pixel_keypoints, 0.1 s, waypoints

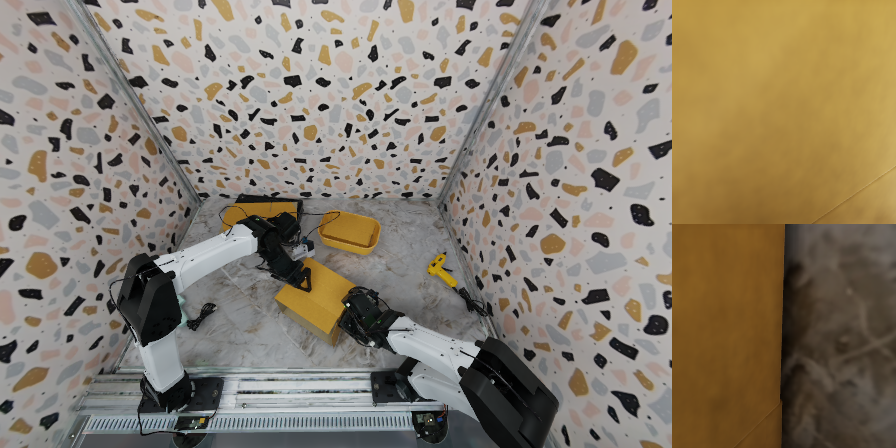R 35 321 748, -36 35 87, 78 63 7, 0. L -112 186 714, 40 74 54, 73 9 -67, 81. Camera 791, 2 -64 -77

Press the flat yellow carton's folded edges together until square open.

R529650501507644498512649500 L442548496472590518453577501
